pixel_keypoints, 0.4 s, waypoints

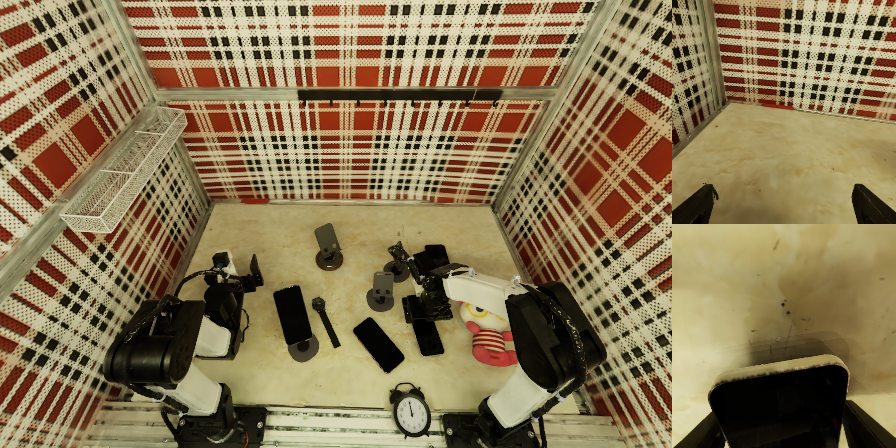R 246 267 852, 3 60 80, 100 -8 3, 72. L -278 107 838, -11 -69 72, 99 -15 2, 89. Camera 841, -1 -66 -75

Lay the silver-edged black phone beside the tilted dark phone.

R596620501570650497607644494 L397611500
